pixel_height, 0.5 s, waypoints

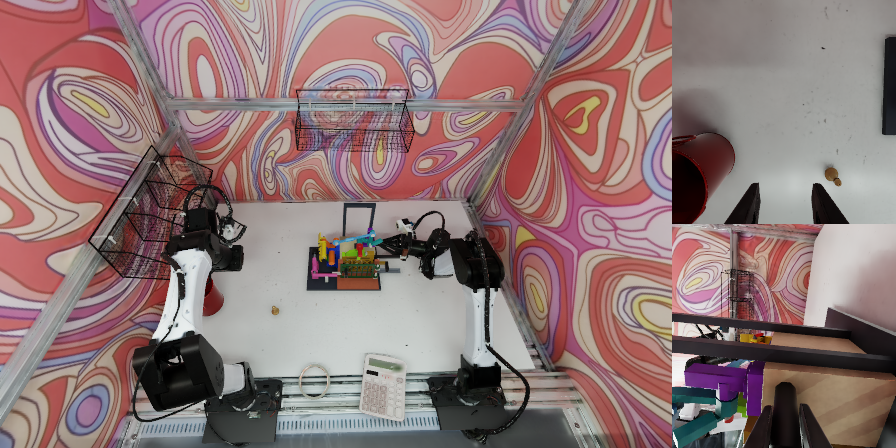R 174 790 567, -99 -2 16, 0 100 10, 17. L -291 690 426, 4 91 40, 100 -5 1, 32. Camera 890, 1 77 64, 100 -1 0

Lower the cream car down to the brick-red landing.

R384245097489502501483 L234262200500499500501
